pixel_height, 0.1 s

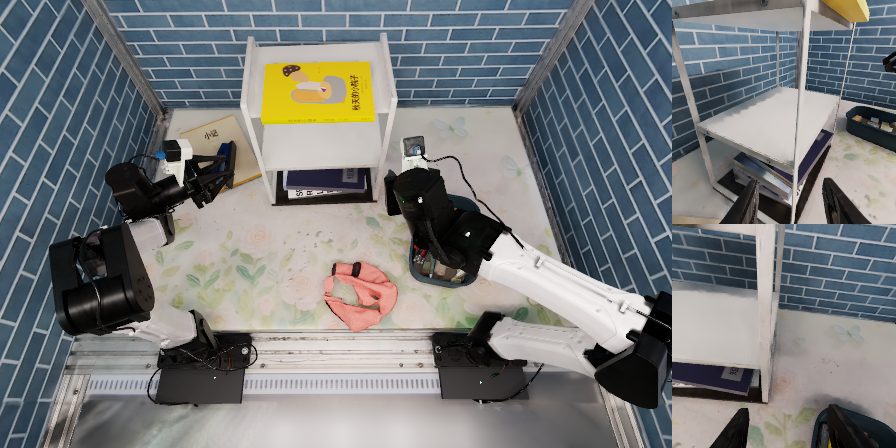R 136 578 415, -6 40 91, 99 -10 11, 51. L -248 620 462, 85 1 53, 53 -4 -85, 45. Camera 845, 0 89 46, 100 0 0

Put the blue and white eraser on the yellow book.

R425187224478538536501 L224170226502503501501
